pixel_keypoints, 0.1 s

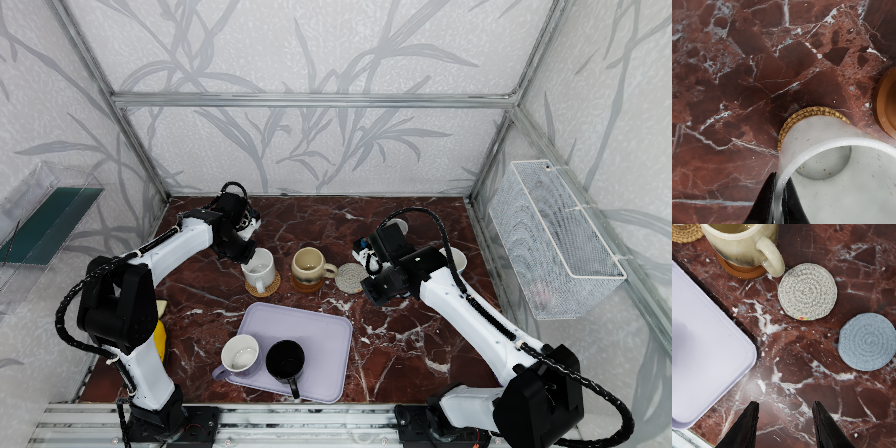R 93 158 785, -23 34 91, 82 -43 37, 40. L -260 92 925, 7 38 92, 93 32 -20, 7. Camera 877, 0 -64 -77

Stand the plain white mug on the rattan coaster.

R558583500530605502547589498 L394532512412554512407552509
